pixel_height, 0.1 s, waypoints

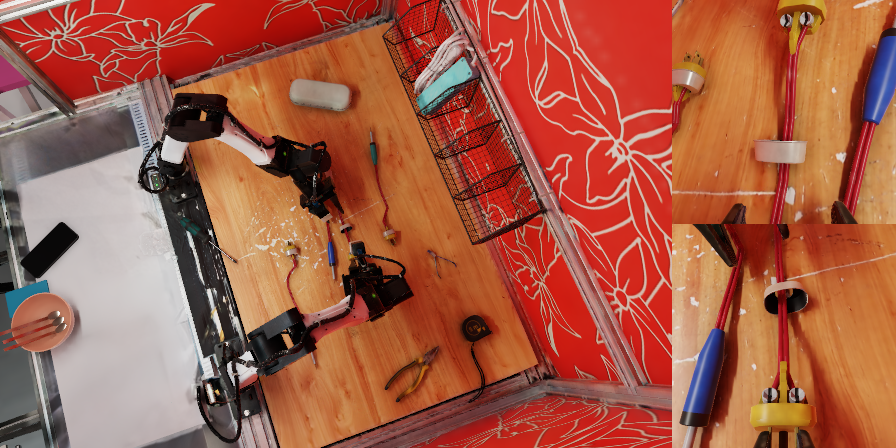R 60 1347 254, -19 68 71, 97 2 23, 14. L 0 1364 394, 56 60 -58, -83 32 -46, 43. Camera 1400, 1 97 26, 100 -1 0

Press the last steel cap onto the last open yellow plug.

R356263053500500500493 L338216050496504491501
